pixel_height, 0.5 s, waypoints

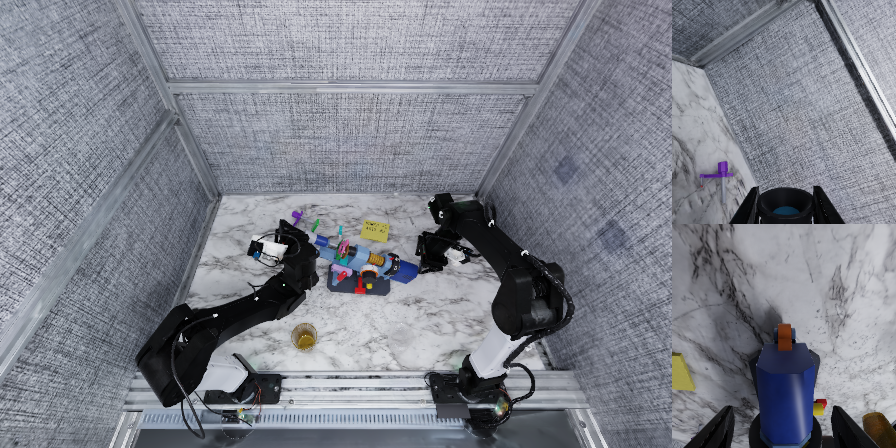R 260 740 451, -25 97 1, -9 -1 -100, 61. L -153 611 484, -45 1 89, 43 -88 23, 34. Camera 878, 0 78 63, 100 0 0

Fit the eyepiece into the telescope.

R421262137500500500501 L285229263500500500486
